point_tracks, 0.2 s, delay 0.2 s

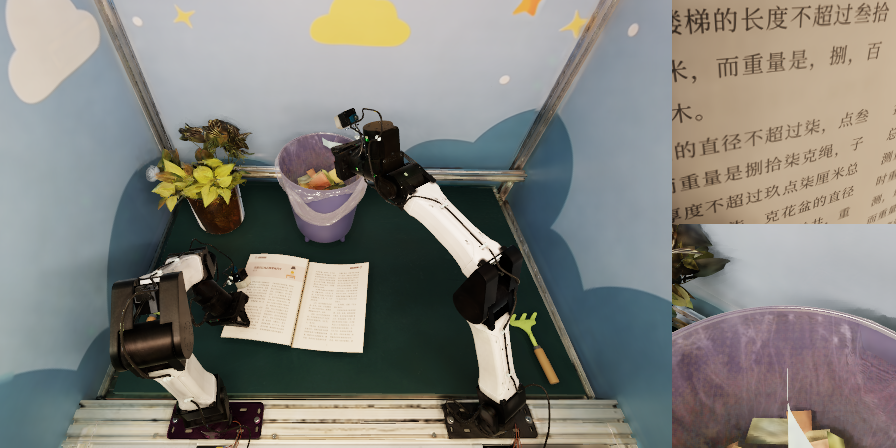R 0 -181 838, -57 -40 72, 81 -45 39, 0. L -234 254 872, 45 64 62, 88 -24 -41, 0. Camera 872, 4 -64 -77
0: (366.7, 164.6, 0.752)
1: (332.7, 152.6, 0.834)
2: (339.4, 149.6, 0.842)
10: (213.7, 298.9, 0.798)
11: (248.2, 322.0, 0.868)
12: (242.2, 322.9, 0.876)

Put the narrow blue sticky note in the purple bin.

0: (363.5, 167.7, 0.765)
1: (331.9, 157.6, 0.853)
2: (338.4, 155.0, 0.860)
10: (216.9, 300.0, 0.807)
11: (251.4, 321.4, 0.879)
12: (245.5, 322.2, 0.887)
